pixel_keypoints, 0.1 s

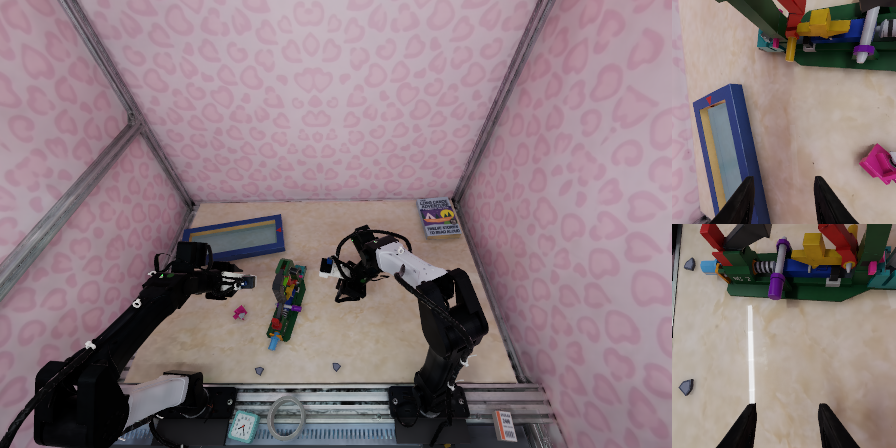R 10 208 848, -57 62 54, 6 -62 78, 44. L -295 165 846, 37 13 92, -3 99 -13, 44. Camera 884, -2 -64 -77

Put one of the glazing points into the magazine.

R524584455499622481502597469 L371585500402596501404568500
